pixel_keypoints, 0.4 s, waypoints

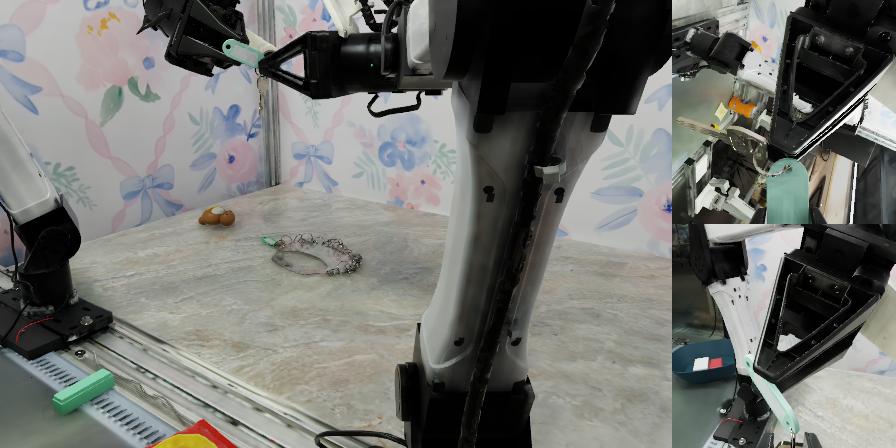R -69 -177 610, -93 -6 35, 36 -29 89, 13. L -116 -199 616, 60 49 -63, 41 -87 -28, 19. Camera 361, -1 -95 -31

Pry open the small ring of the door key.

R541265504434273508446271501 L355199501402226504396251496
